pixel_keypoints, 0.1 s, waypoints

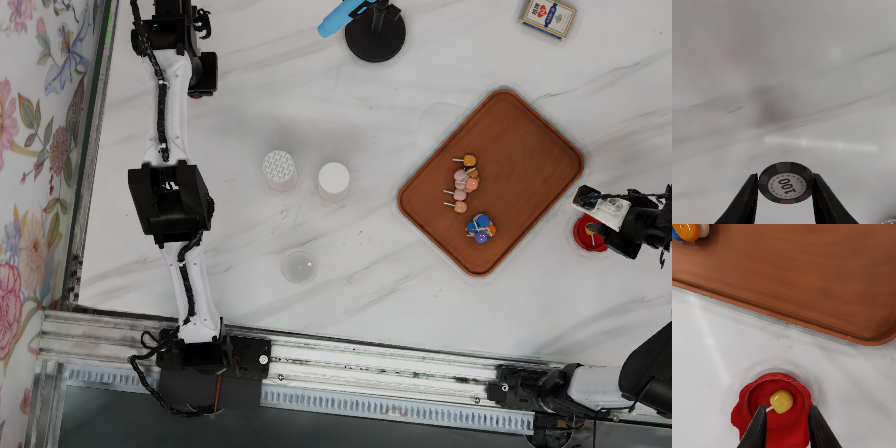R 455 -8 1277, -37 -10 92, 44 -90 8, 29. L -251 -246 1304, -1 9 100, 100 -1 1, 38. Camera 1333, 1 -9 -100

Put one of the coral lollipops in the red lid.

R775487475726506480738473482 L347262500375294500346294500
